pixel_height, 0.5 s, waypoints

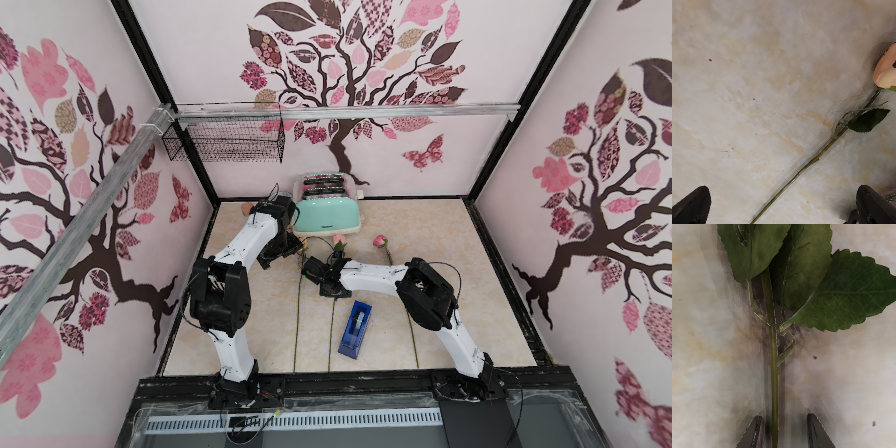R 9 869 434, 6 92 39, 100 -4 -7, 28. L -178 754 482, -9 99 11, 80 0 61, 88. Camera 884, 0 77 64, 100 0 0

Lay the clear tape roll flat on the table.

R352307121499522503500 L280259129500500500501
